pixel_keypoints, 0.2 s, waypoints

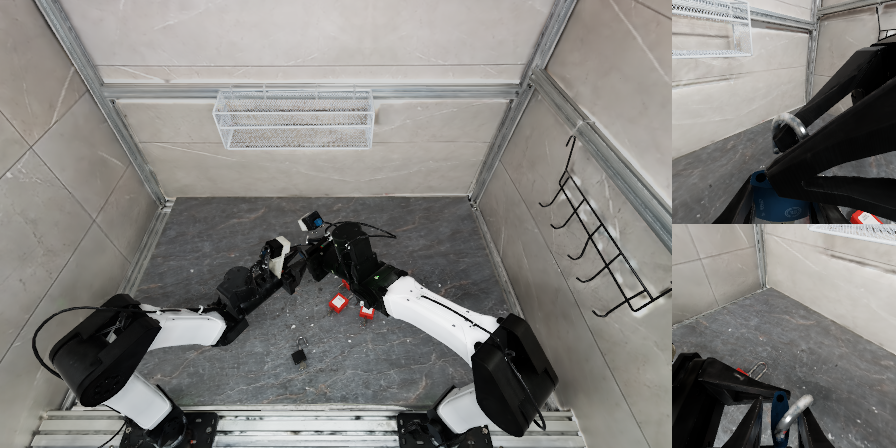R -71 53 778, -68 -25 69, 69 -55 48, 23. L -81 74 806, 69 -56 46, 72 52 -45, 38. Camera 880, 0 -65 -76

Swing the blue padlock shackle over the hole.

R505555495464537493477521493 L429592502470550513466543492
